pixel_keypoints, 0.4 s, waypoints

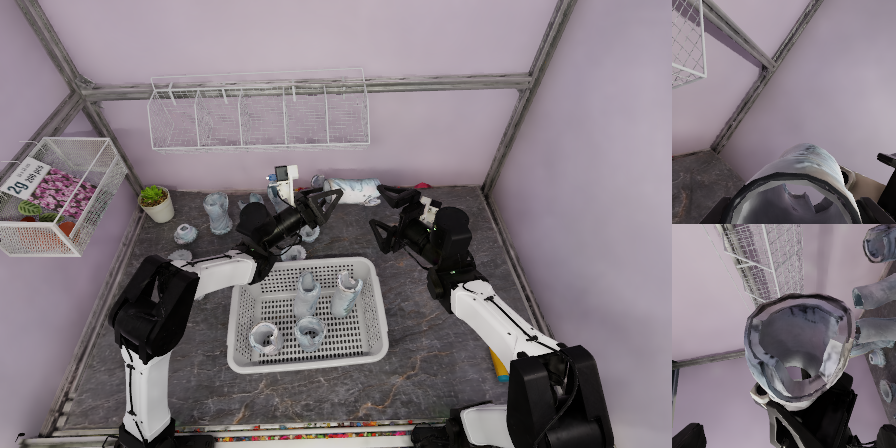R 92 -36 775, -64 -55 53, -10 75 66, 88. L -7 -71 810, 83 -55 11, 27 21 -94, 60. Camera 876, -1 -64 -77

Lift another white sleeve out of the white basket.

R564496545528421548521485543 L452497500499455524495452477
